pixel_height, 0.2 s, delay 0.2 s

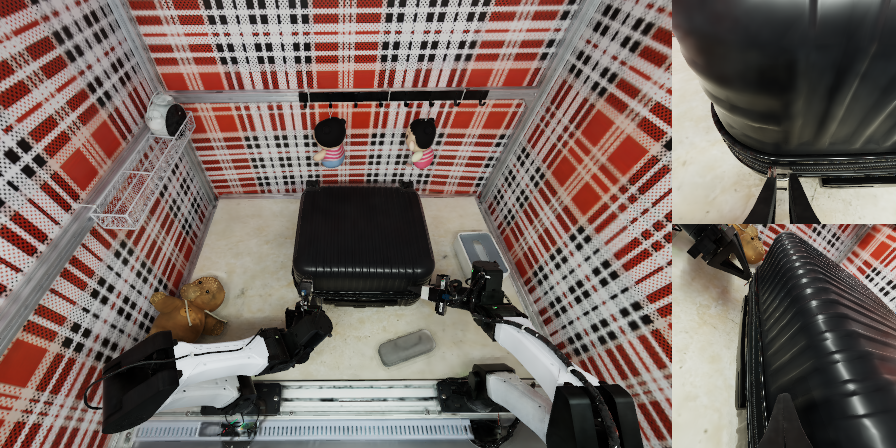R 204 712 358, -88 29 37, 17 -52 83, 0. L -80 768 352, 7 45 89, 100 0 -8, 8. Camera 878, -1 77 64, 100 1 0

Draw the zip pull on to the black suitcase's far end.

R422275173503499478500 L317309101497490510492
